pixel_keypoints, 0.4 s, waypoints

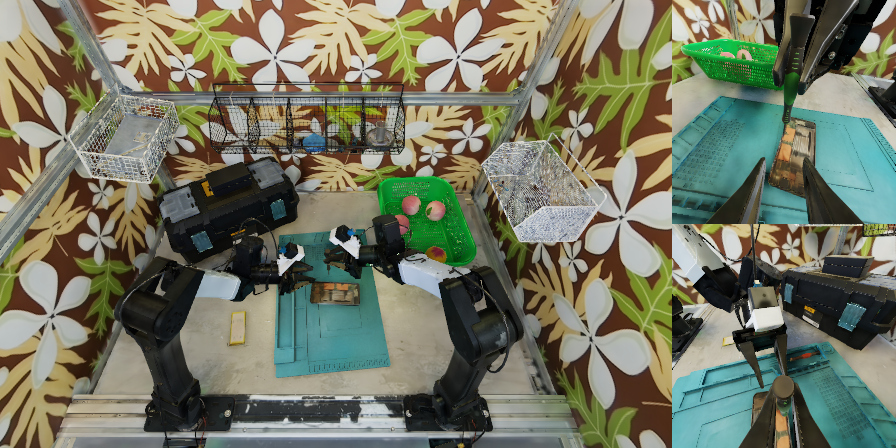R -19 94 866, -93 9 37, 17 -76 63, 12. L -75 145 912, 93 7 35, 21 69 -69, 39. Camera 886, 0 -63 -78

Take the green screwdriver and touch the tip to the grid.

R535547497493555502494546493 L433567483478577482474554472
